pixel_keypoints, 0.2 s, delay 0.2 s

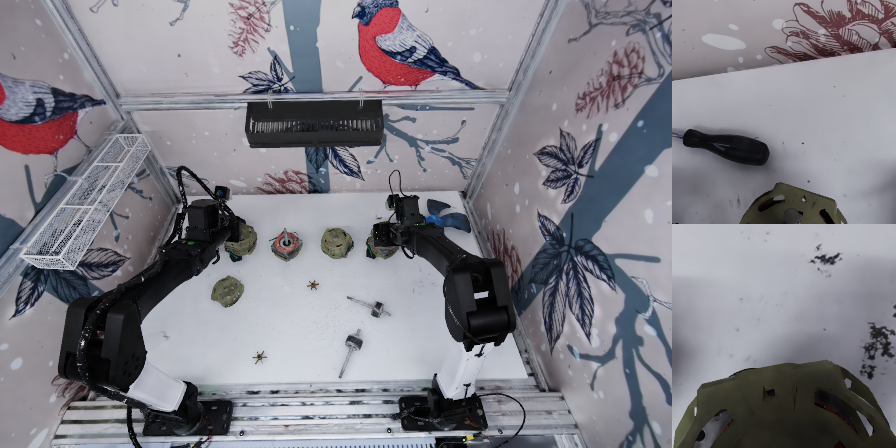R 162 31 965, -17 2 98, 98 -7 17, 80. L -305 -14 900, 1 -33 94, 99 12 3, 31. Camera 880, -1 -64 -77

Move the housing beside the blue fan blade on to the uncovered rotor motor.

R559508441528509446556502449 L381515500406494500387491500
